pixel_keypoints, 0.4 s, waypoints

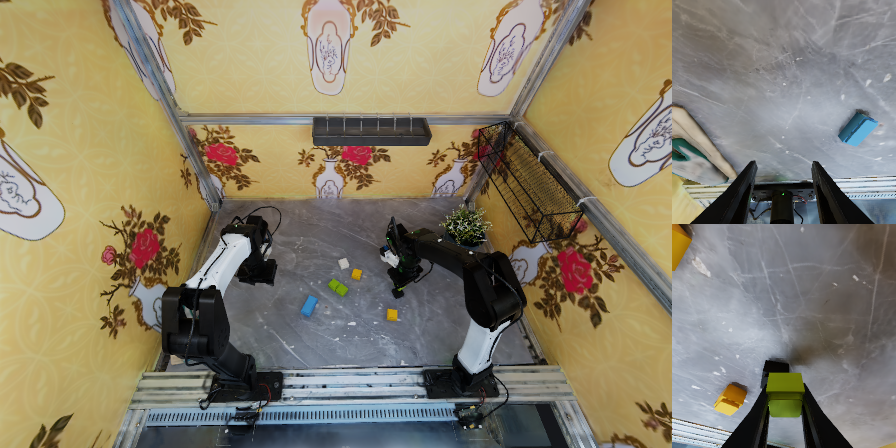R 224 206 922, 0 66 76, 84 -41 35, 30. L -233 185 846, 0 65 76, 100 4 -4, 57. Camera 885, 0 -64 -77

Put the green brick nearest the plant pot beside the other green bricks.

R528574478524603486527597476 L418556500440588500415586500
